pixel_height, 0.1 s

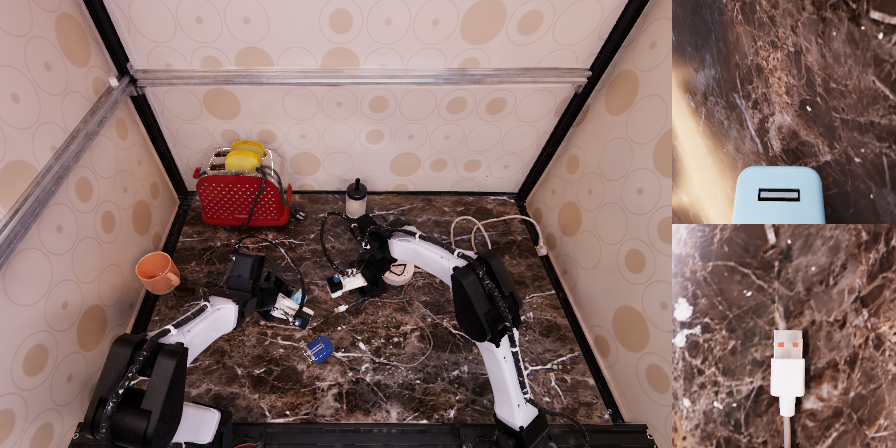R 58 840 454, -34 92 -16, -42 1 91, 35. L -106 805 442, 49 73 47, -43 68 -60, 27. Camera 885, 0 77 64, 100 -1 0

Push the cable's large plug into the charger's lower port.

R354298040501501497499 L294280118520510473473
